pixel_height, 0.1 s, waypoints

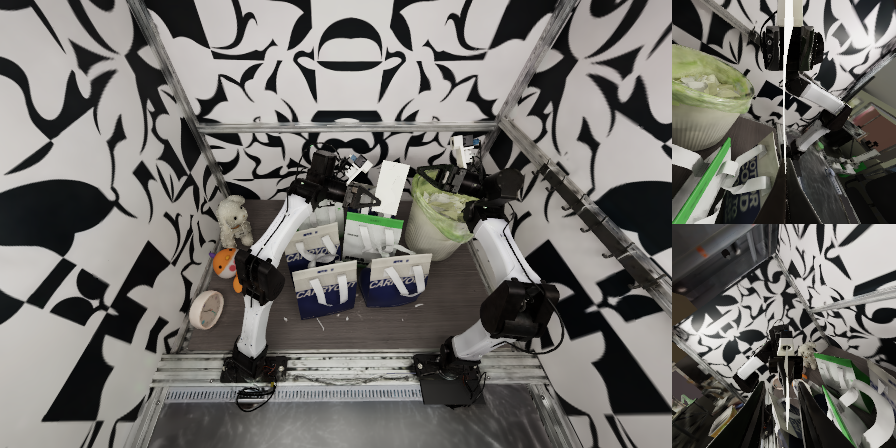R 236 401 508, -96 -12 27, 16 57 80, 34. L 121 489 476, 96 11 -26, -15 -59 -79, 0. Camera 893, 1 78 63, 100 -1 0

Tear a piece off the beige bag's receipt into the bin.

R422171487499501500499 L376202404501500499499
